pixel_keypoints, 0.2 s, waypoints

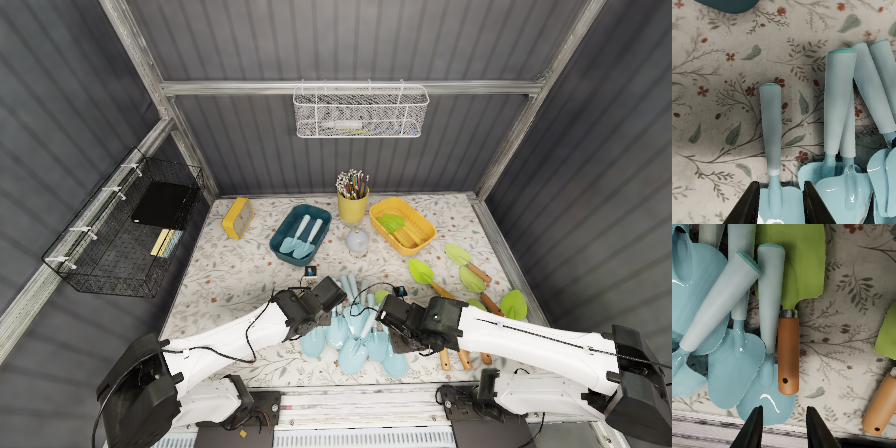R 175 299 669, -4 47 88, 99 -12 10, 34. L -62 242 725, 2 22 98, 100 -3 -2, 33. Camera 799, -1 -63 -78

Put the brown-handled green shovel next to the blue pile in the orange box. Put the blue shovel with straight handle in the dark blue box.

R581664497558670501576665499 L473635505488626506466627503
